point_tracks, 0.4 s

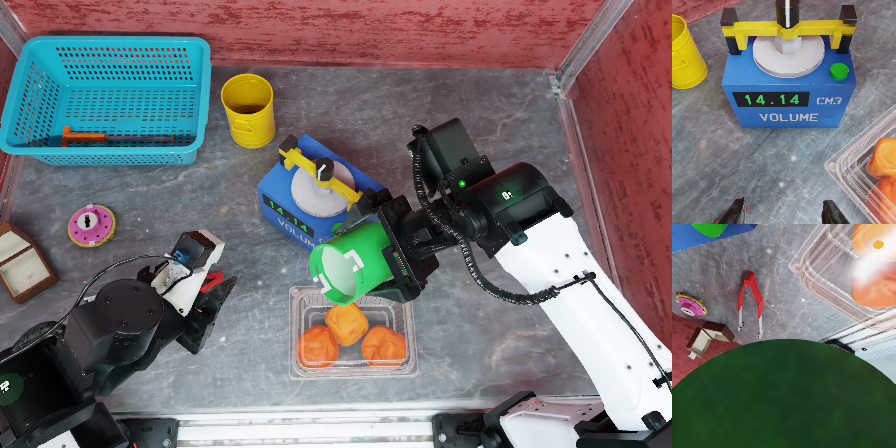R 31 47 644, -69 36 63, 45 89 -1, 83. L -152 66 624, 45 -41 80, 81 57 -16, 34. Camera 851, 6 -39 -92
0: (432.9, 227.2, 0.569)
1: (341.5, 225.0, 0.645)
2: (376.7, 294.1, 0.644)
10: (146.3, 330.0, 0.528)
11: (233.5, 288.1, 0.619)
12: (201.1, 263.3, 0.628)

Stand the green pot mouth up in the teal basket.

0: (419.3, 252.7, 0.592)
1: (332.0, 255.1, 0.665)
2: (366.3, 318.7, 0.659)
10: (169.9, 335.7, 0.519)
11: (262.7, 300.0, 0.603)
12: (233.2, 268.6, 0.613)
